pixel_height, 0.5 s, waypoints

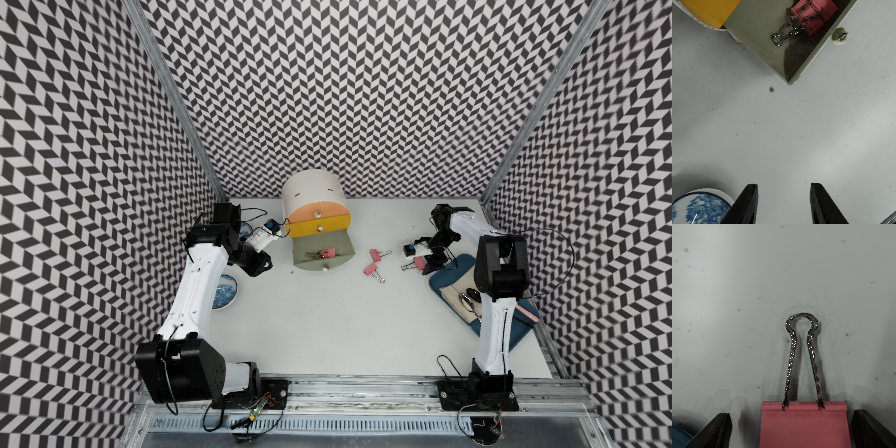R 297 856 504, -33 94 -11, -23 3 97, 74. L -211 673 401, 28 91 31, 76 -1 -65, 31. Camera 880, -1 78 63, 100 1 0

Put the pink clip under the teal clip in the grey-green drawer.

R422261034502502500462 L265263207500500500501
